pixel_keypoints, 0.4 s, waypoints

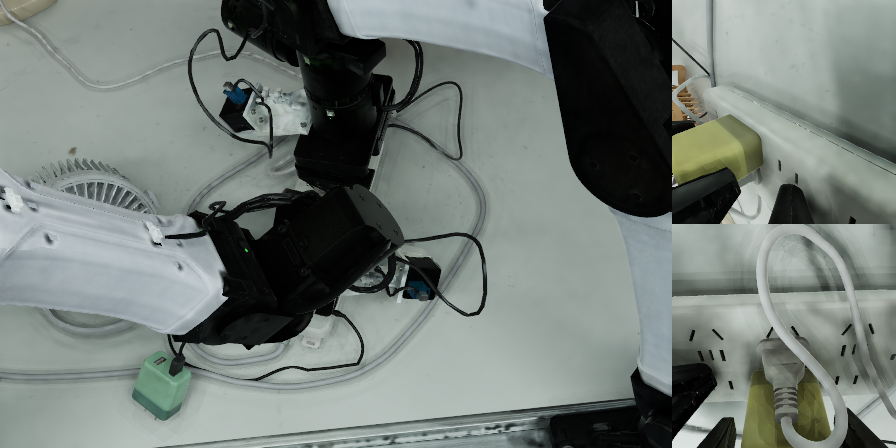R 17 -50 751, 11 50 86, 26 -85 46, 58. L -11 2 751, 17 -30 94, -19 92 33, 0. Camera 701, -1 -48 -88

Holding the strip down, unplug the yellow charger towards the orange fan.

R500307507509449519519401494 L450595521475551520479523522
